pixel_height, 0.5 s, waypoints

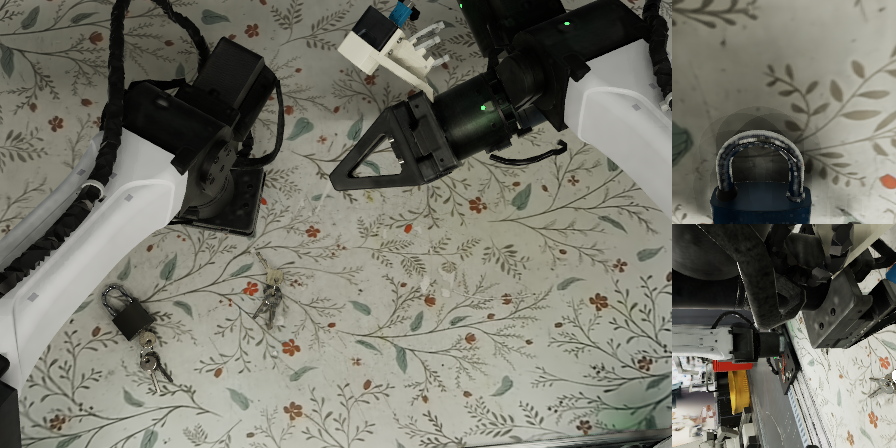R 30 592 139, -87 32 -37, 24 94 25, 20. L -103 737 139, -1 100 -1, 99 0 -17, 58. Camera 760, 3 99 16, 100 -3 0

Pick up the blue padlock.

R349176167500500500500 L211209016499501500501
